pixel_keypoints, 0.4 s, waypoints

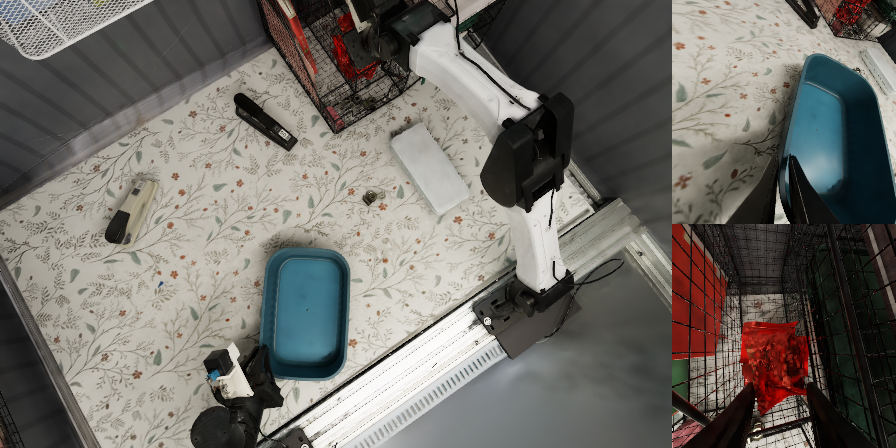R 63 -374 738, -12 -44 89, 88 -45 -11, 49. L -140 241 676, 7 -63 77, 93 -24 -28, 9. Camera 774, 0 -16 -99

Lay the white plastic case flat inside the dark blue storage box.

R558216395524226407558200407 L408794500431691501420694499
